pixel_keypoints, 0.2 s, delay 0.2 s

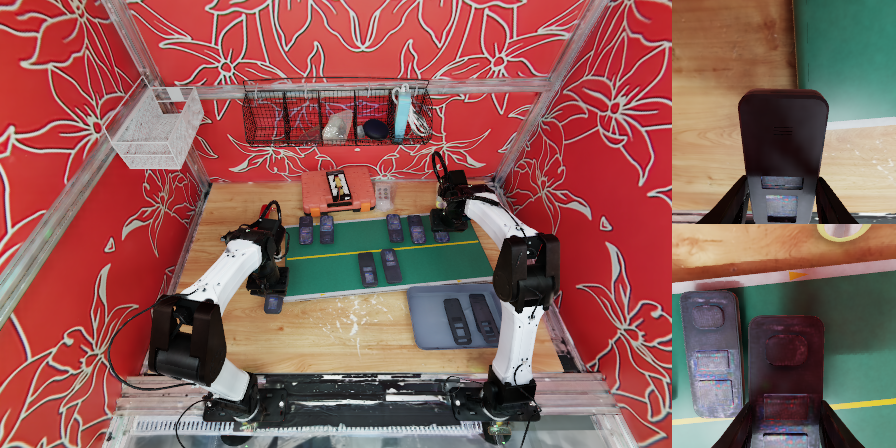R 337 13 971, 2 34 94, 100 -1 -2, 47. L -172 192 835, 2 63 77, 100 0 -3, 47. Camera 864, -2 -61 -79

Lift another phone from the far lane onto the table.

R611504424594522434602522435 L457552518466585519459586516
